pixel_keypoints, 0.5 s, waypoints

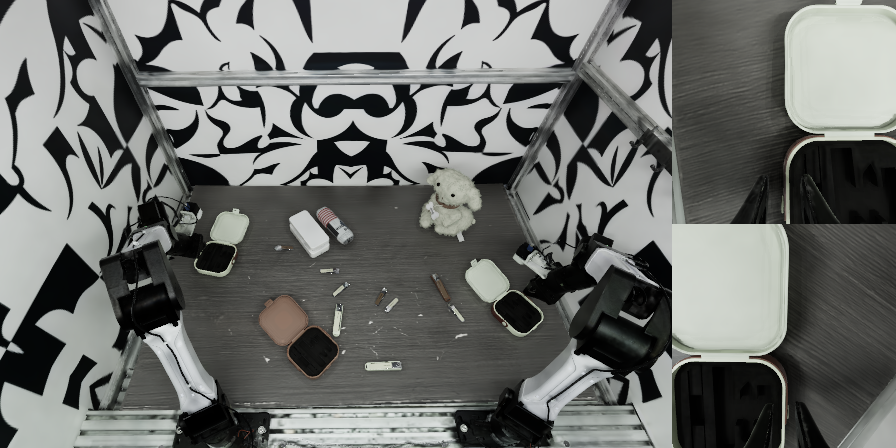R 520 176 926, -20 37 91, 81 -46 37, 15. L -408 62 1026, 13 9 99, 98 16 -14, 21. Camera 885, 1 -63 -78

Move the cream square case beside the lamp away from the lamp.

R728582501688604499697592502 L343535513371538512361535511
